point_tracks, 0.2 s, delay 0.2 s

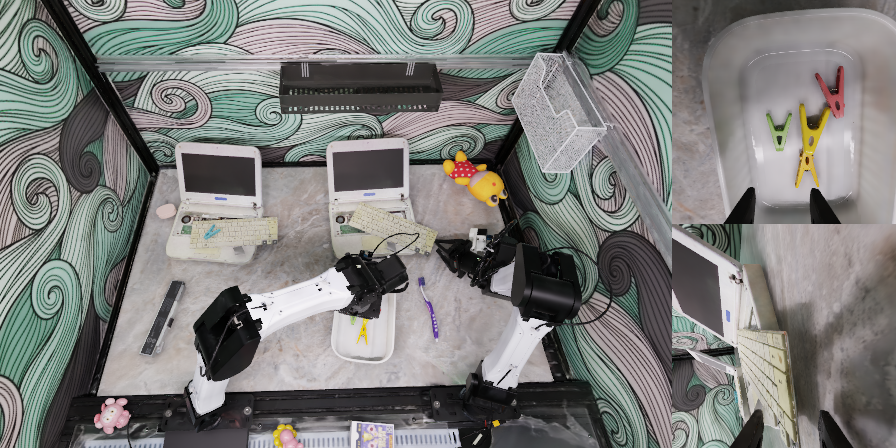R 297 66 1094, -63 -36 69, 31 70 65, 34. L 51 196 915, 3 35 94, 98 17 -9, 33. Camera 987, 1 -53 -84
0: (476.6, 265.4, 1.011)
1: (438.3, 241.0, 1.077)
2: (440.9, 253.3, 1.111)
10: (358.6, 297.3, 0.803)
11: (368.0, 307.9, 0.913)
12: (346.3, 303.6, 0.918)

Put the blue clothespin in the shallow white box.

0: (476.6, 265.4, 1.011)
1: (438.2, 240.9, 1.076)
2: (440.9, 253.4, 1.112)
10: (346.9, 278.9, 0.829)
11: (358.1, 293.0, 0.937)
12: (336.8, 288.2, 0.944)
